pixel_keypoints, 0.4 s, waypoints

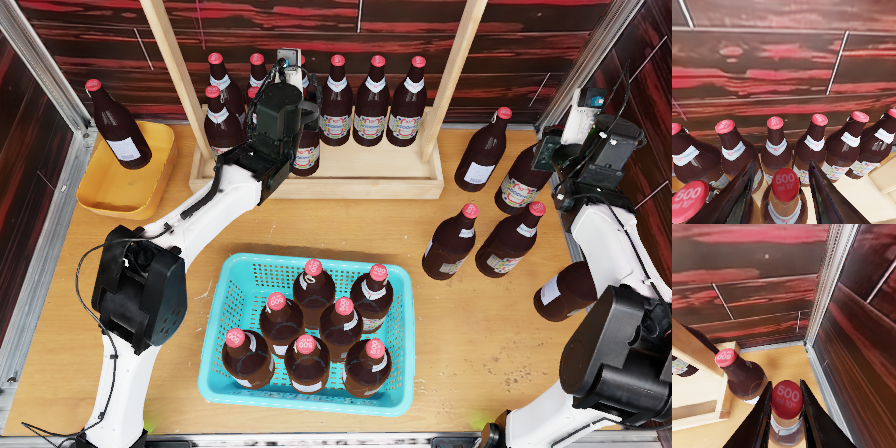R 403 -166 814, 12 -61 78, 99 14 -4, 28. L -72 -257 827, 10 -77 63, 99 9 -4, 55. Camera 867, 3 -48 -88

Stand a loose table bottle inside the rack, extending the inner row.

R723413420693356424705357426 L449359468481304479438299477
